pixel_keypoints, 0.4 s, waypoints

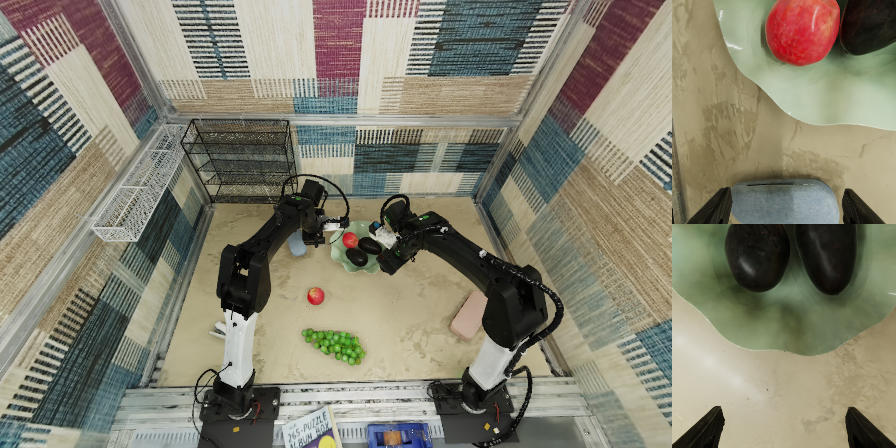R 173 114 877, -12 44 89, 74 -56 37, 75. L -56 27 965, 21 29 93, 4 95 -31, 66. Camera 882, 0 -63 -77

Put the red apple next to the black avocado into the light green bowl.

R542551480518585481543555484 L443495472459525480457492474
